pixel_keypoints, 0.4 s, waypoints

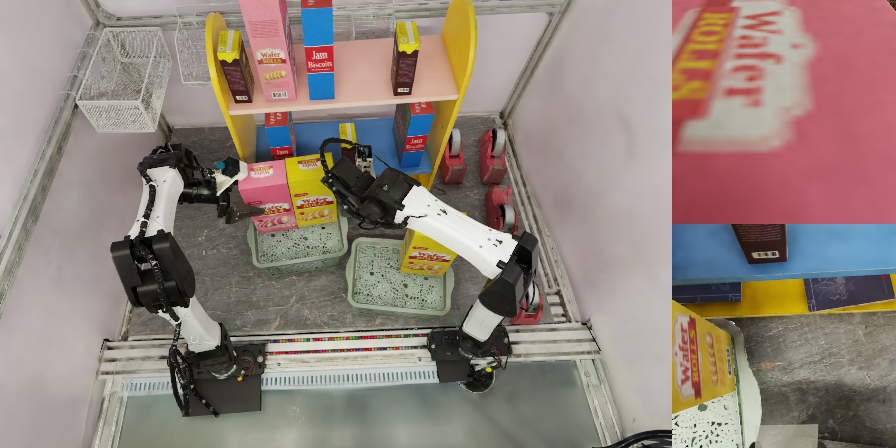R 58 -58 877, -3 -13 99, 100 -2 2, 22. L -186 -69 891, 92 4 39, 15 88 -45, 83. Camera 992, -2 -47 -88

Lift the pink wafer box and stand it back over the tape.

R493556433478518428494516433 L368451500423487498420428502
